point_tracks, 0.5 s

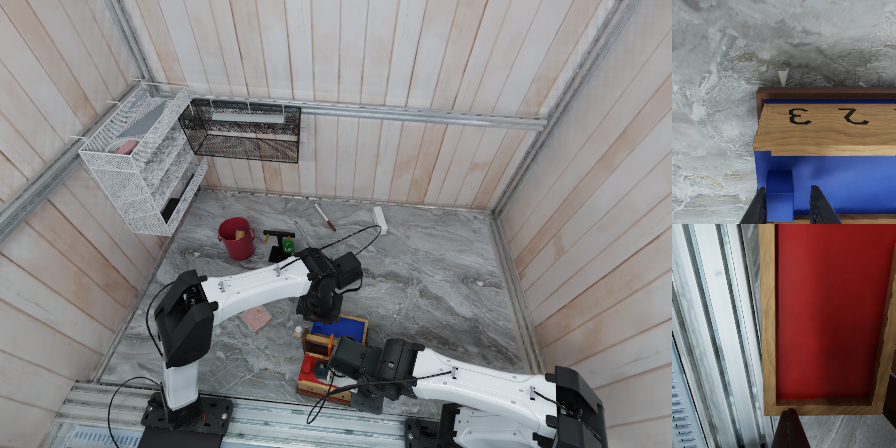R 51 369 708, -20 57 80, 22 -77 60, 0. L -37 241 805, 0 63 78, 98 16 -13, 27. Camera 880, 2 -64 -77
0: (374.7, 379.7, 0.612)
1: (358.2, 393.8, 0.702)
2: (359.7, 384.1, 0.714)
10: (319.3, 297.6, 0.712)
11: (330.3, 320.7, 0.802)
12: (312.4, 317.1, 0.808)

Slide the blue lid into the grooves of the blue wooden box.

0: (373.0, 379.8, 0.619)
1: (356.2, 393.4, 0.709)
2: (357.9, 383.9, 0.721)
10: (322.1, 298.5, 0.712)
11: (331.8, 321.6, 0.803)
12: (314.1, 318.0, 0.808)
